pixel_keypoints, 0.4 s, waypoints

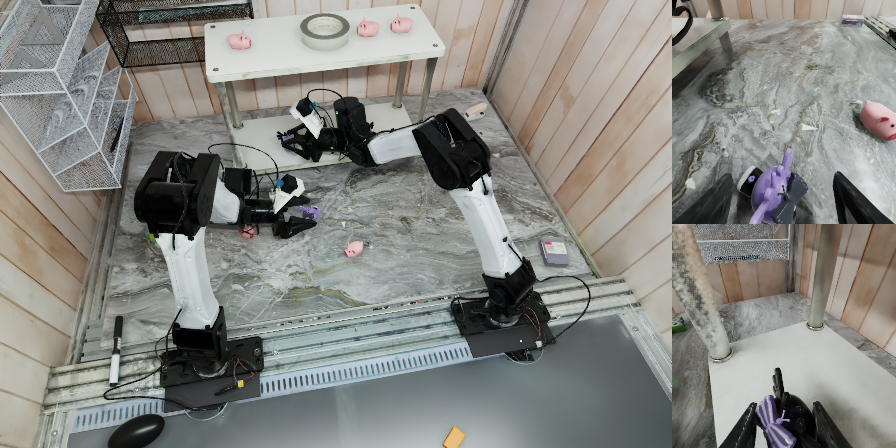R -119 -217 1036, -94 -9 34, 28 -79 55, 39. L -68 -29 991, 92 0 40, 24 79 -56, 69. Camera 831, 0 -58 -81

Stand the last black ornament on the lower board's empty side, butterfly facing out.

R497375500448391492459357507 L424482500474494512471471489
